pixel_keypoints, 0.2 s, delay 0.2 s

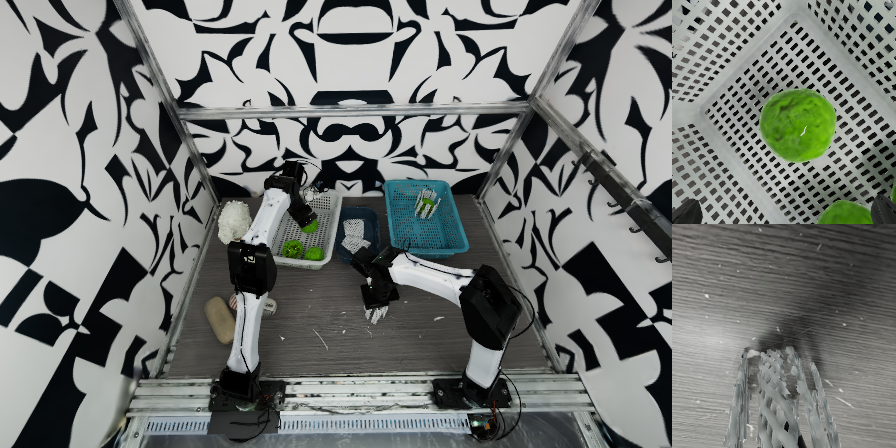R 127 253 889, 0 64 77, 98 -17 14, 0. L -124 -38 1016, 11 27 96, 64 71 -28, 90. Camera 907, 0 -63 -78

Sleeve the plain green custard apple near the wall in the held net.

L455472513473509507452474513
